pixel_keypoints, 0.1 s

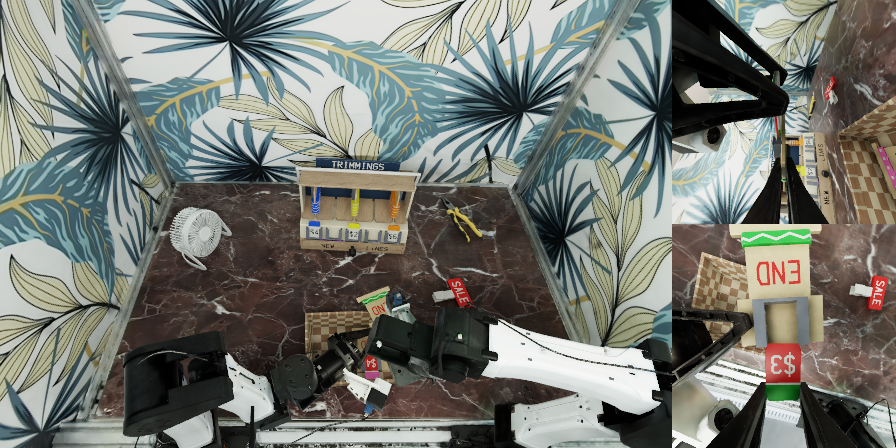R 133 253 698, -7 34 94, 95 -27 17, 31. L 73 220 738, 79 -49 36, 2 62 79, 4. Camera 879, 2 -62 -78

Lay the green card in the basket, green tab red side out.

R589699500559704501580692499 L489721499537667495538662501
